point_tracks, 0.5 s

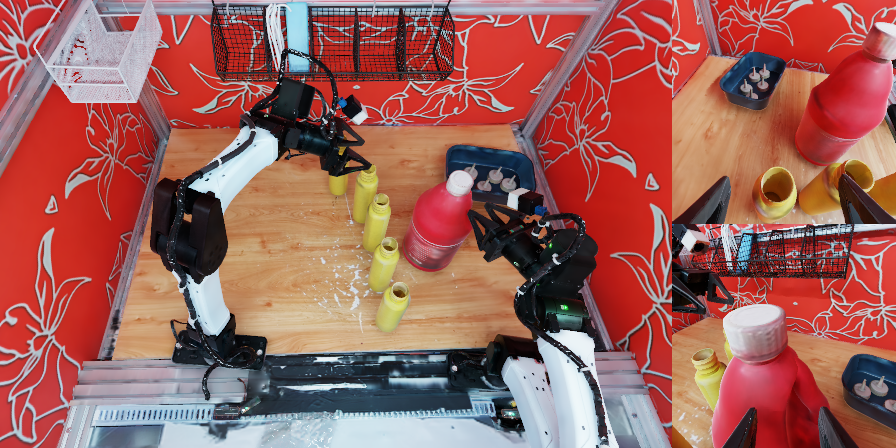R 290 -24 737, -46 -69 56, 89 -34 30, 39. L 55 -154 807, 90 16 40, 13 78 -61, 76. Camera 871, 1 -51 -86
0: (526.8, 256.8, 0.670)
1: (470.3, 217.1, 0.728)
2: (492.9, 207.3, 0.746)
10: (310.1, 139.2, 0.759)
11: (365.4, 168.4, 0.777)
12: (357.7, 138.9, 0.836)

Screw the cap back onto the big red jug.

0: (544.1, 243.8, 0.698)
1: (483.5, 211.1, 0.742)
2: (504.2, 193.2, 0.749)
10: (336.6, 132.9, 0.757)
11: (386.3, 171.7, 0.748)
12: (391.5, 141.5, 0.806)
